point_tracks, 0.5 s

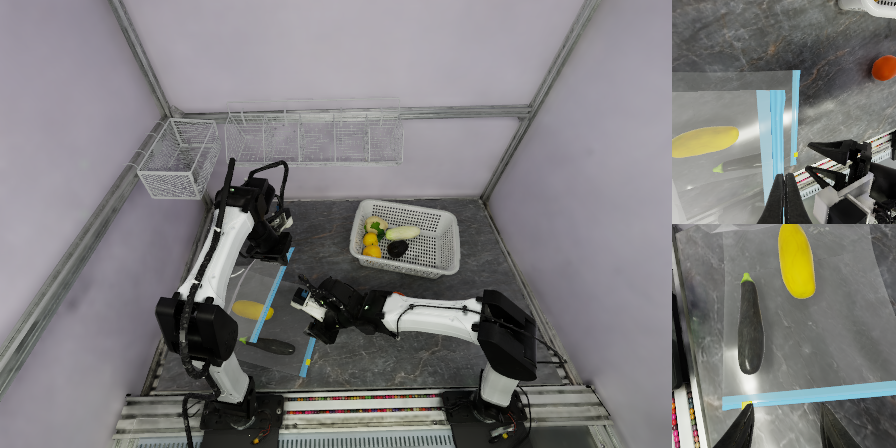R -66 271 789, -64 39 66, 34 -63 70, 48. L -138 97 764, 28 59 75, 93 1 -36, 3. Camera 886, 0 -64 -77
0: (340.5, 316.7, 0.709)
1: (306.3, 336.0, 0.765)
2: (316.4, 314.0, 0.812)
10: (261.2, 235.3, 0.673)
11: (286.9, 261.5, 0.759)
12: (279.2, 261.0, 0.768)

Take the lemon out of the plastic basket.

0: (356.8, 294.0, 0.703)
1: (320.7, 314.0, 0.761)
2: (333.4, 292.8, 0.812)
10: (261.2, 235.3, 0.673)
11: (286.4, 261.4, 0.760)
12: (279.7, 261.0, 0.767)
